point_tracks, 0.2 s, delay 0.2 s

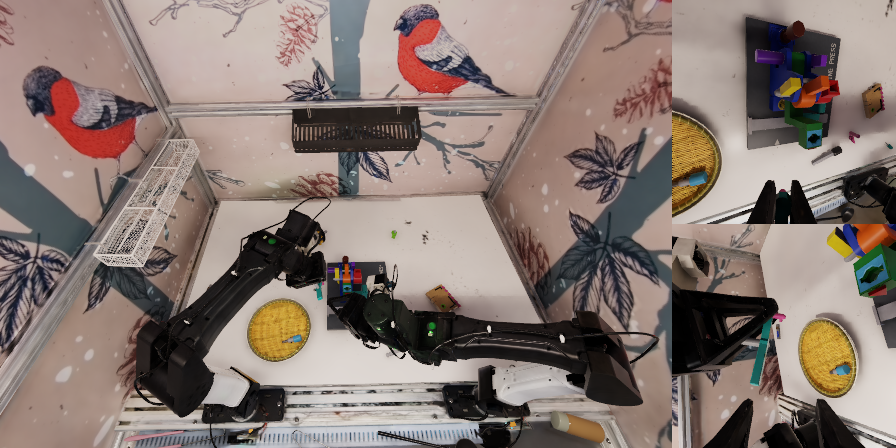R 2 200 696, -70 -11 70, 45 70 56, 41. L -42 143 767, 41 41 82, 90 -31 -29, 12. Camera 883, -1 -64 -77
0: (376.9, 325.0, 0.612)
1: (330.9, 300.4, 0.680)
2: (342.3, 314.1, 0.713)
10: (296.7, 264.7, 0.669)
11: (325.6, 276.7, 0.762)
12: (315.0, 279.8, 0.771)

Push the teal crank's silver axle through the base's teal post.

0: (378.0, 324.7, 0.615)
1: (329.0, 299.9, 0.669)
2: (342.7, 304.3, 0.715)
10: (295.3, 264.7, 0.688)
11: (320.3, 283.7, 0.775)
12: (314.1, 287.9, 0.775)
